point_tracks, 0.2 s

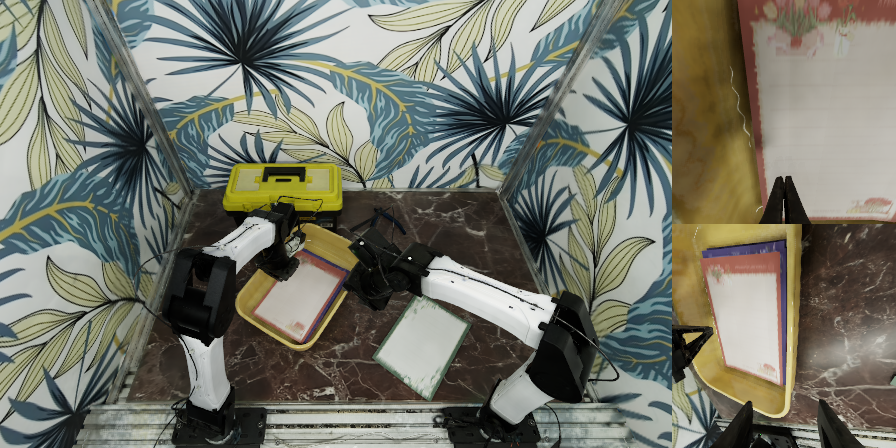R 42 164 790, -40 39 83, 77 63 8, 47. L -153 150 924, -1 62 78, 87 40 -31, 0. Camera 883, 1 -62 -78
0: (379.5, 280.8, 0.690)
1: (343.0, 284.4, 0.787)
2: (364.5, 301.7, 0.792)
10: (275.1, 253.9, 0.830)
11: (283.9, 279.3, 0.921)
12: (278.0, 276.1, 0.927)

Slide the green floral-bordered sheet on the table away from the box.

0: (379.4, 280.8, 0.690)
1: (342.9, 284.4, 0.787)
2: (364.6, 301.8, 0.792)
10: (277.3, 256.9, 0.848)
11: (285.3, 282.2, 0.937)
12: (279.6, 279.0, 0.943)
